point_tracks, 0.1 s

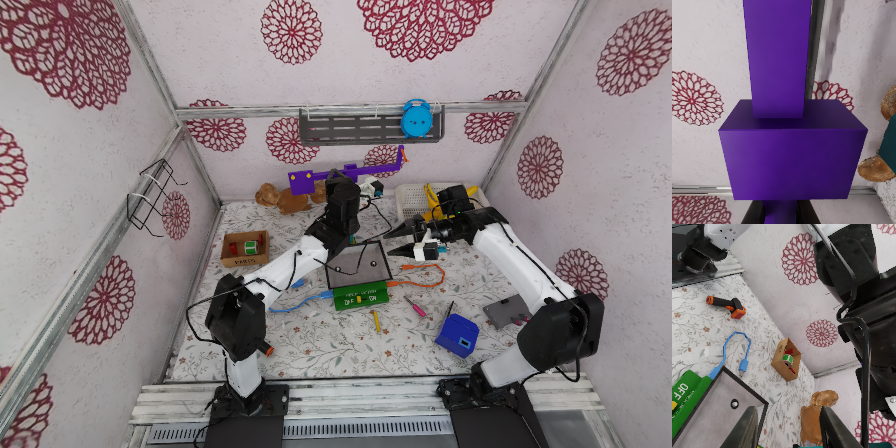R 138 50 696, -96 25 13, -28 -93 -24, 40. L -4 -134 767, -17 -75 64, 3 64 77, 18. Camera 881, -2 -64 -77
0: (439.3, 232.2, 0.680)
1: (393.8, 254.8, 0.703)
2: (388.3, 233.0, 0.689)
10: (342.6, 206.5, 0.691)
11: (334.9, 180.8, 0.782)
12: (334.5, 170.2, 0.753)

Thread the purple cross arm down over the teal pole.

0: (439.4, 232.3, 0.680)
1: (393.9, 255.1, 0.703)
2: (388.3, 232.8, 0.688)
10: (343.3, 207.0, 0.695)
11: (335.3, 179.1, 0.779)
12: (335.1, 173.5, 0.764)
